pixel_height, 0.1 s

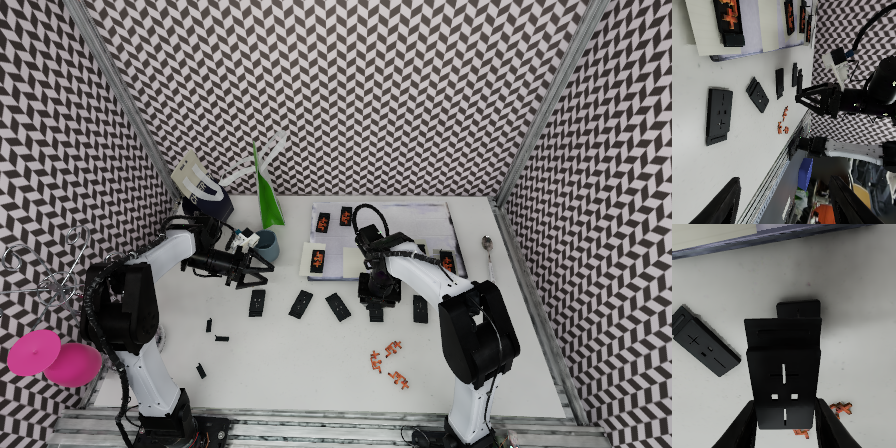R 85 808 403, -9 100 0, 99 9 -11, 38. L -191 737 449, 91 40 -6, 40 -92 -2, 65. Camera 881, -1 77 64, 100 2 0

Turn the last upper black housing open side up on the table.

R368303094502499528497 L266275144
